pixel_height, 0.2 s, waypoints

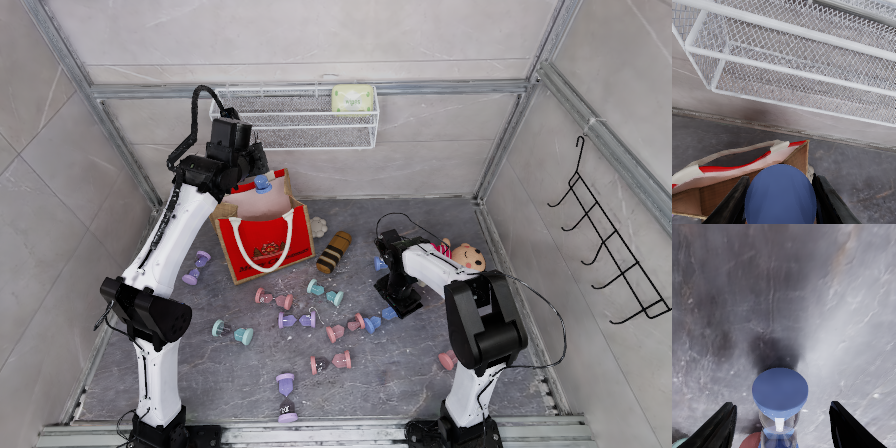R 152 846 414, 0 100 -3, 56 -2 -83, 67. L -207 535 653, 2 52 85, 98 -19 10, 43. Camera 897, 0 77 64, 100 1 0

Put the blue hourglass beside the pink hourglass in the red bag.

R393310026502503501499 L259170311487497506457
